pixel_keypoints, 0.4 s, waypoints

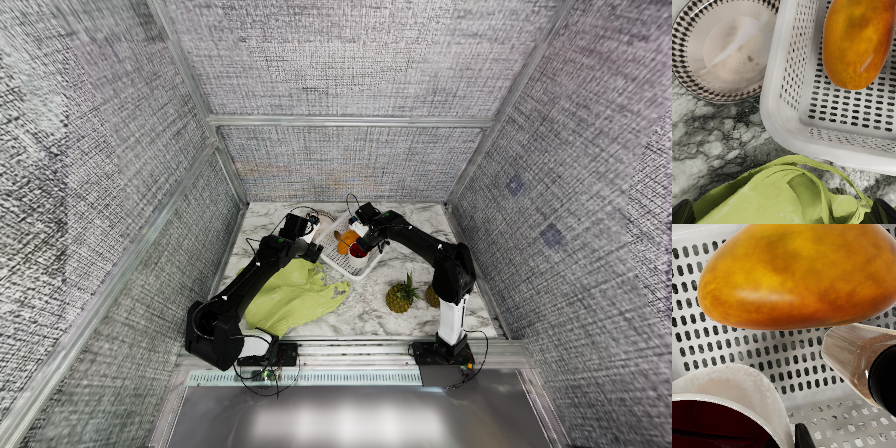R 120 93 908, -15 40 90, 77 -52 37, 7. L -105 84 823, 21 8 97, 87 44 -22, 92. Camera 882, 1 -64 -77

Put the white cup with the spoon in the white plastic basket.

R532524527521536528523534523 L461533501486544499460522502
